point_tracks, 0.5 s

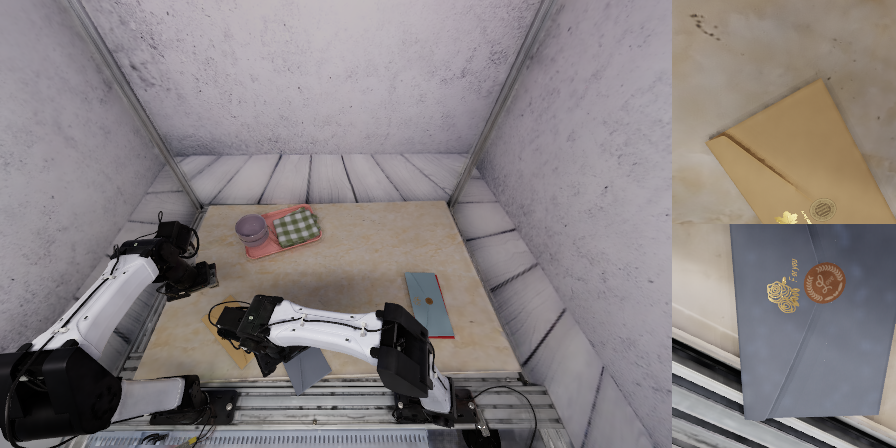R -121 325 615, 5 64 77, 84 -44 31, 72. L -385 184 703, -1 52 85, 93 -30 20, 72. Camera 802, -1 -66 -75
0: (276.3, 340.4, 0.523)
1: (270.8, 365.0, 0.600)
2: (303.9, 342.9, 0.629)
10: (179.7, 273.5, 0.601)
11: (218.4, 282.6, 0.712)
12: (184.9, 293.8, 0.694)

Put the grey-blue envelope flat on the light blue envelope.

0: (276.4, 340.5, 0.522)
1: (270.7, 365.1, 0.600)
2: (304.0, 342.8, 0.629)
10: (178.7, 291.6, 0.586)
11: (216.4, 298.3, 0.699)
12: (185.6, 323.7, 0.656)
